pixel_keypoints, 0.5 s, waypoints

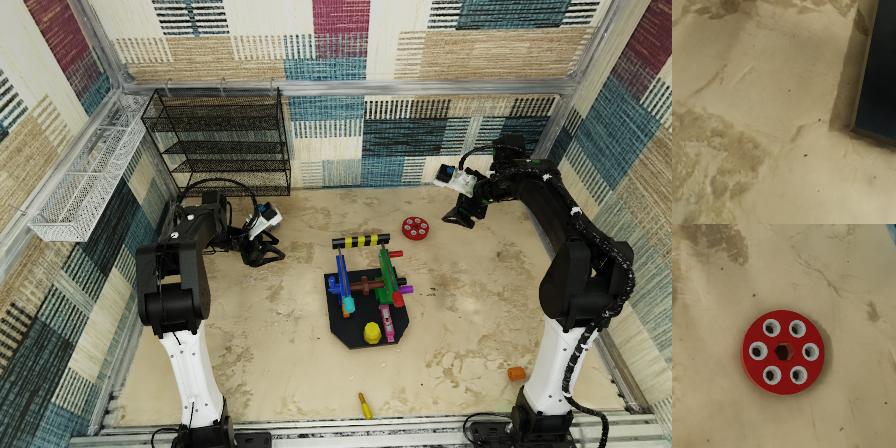R 290 -53 930, -46 18 87, 37 -85 37, 93. L -153 64 957, 77 23 59, 38 58 -72, 58. Camera 872, -1 -65 -76

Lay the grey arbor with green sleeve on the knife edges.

R644476618601512603617463605 L380492526418530561403502548
